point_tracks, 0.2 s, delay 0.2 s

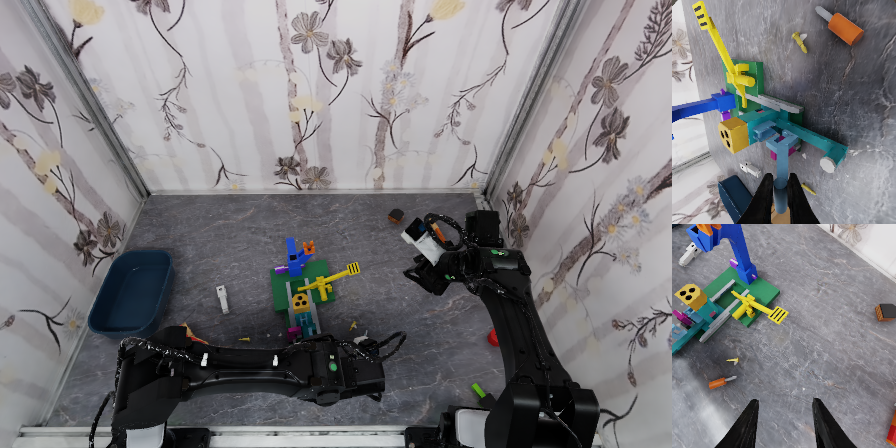R 173 96 811, -53 10 84, 64 -60 48, 36. L -38 265 803, -12 -5 99, 19 98 7, 9. Camera 903, 0 -64 -77
0: (458.9, 267.3, 0.710)
1: (407.5, 276.1, 0.797)
2: (421.3, 259.2, 0.824)
10: (323.0, 370.3, 0.684)
11: (319.7, 352.0, 0.804)
12: (317.2, 339.4, 0.802)

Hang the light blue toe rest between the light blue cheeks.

0: (458.8, 267.3, 0.710)
1: (407.3, 276.3, 0.797)
2: (421.3, 259.1, 0.824)
10: (318.8, 364.1, 0.690)
11: (313.9, 343.4, 0.810)
12: (312.4, 334.8, 0.808)
